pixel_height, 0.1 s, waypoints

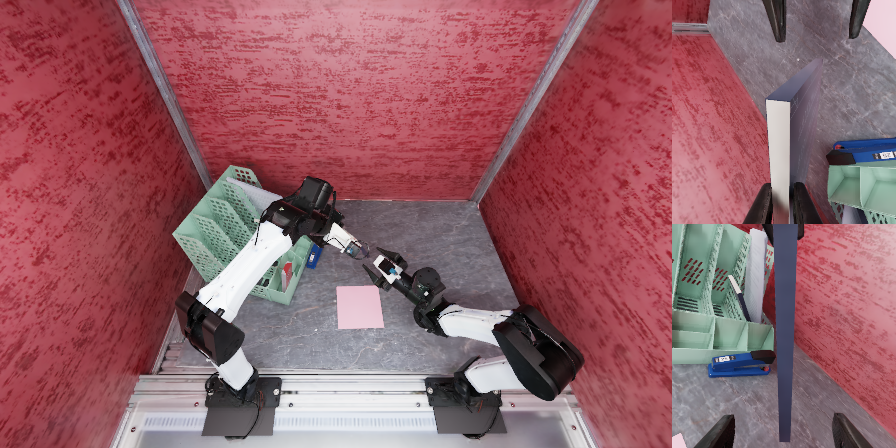R 125 704 444, -69 5 72, 63 -45 63, 61. L 19 601 480, 50 73 46, -54 68 -50, 12. Camera 894, 1 77 64, 100 -1 0

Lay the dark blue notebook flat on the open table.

R363250198502499504499 L340229292500499500488
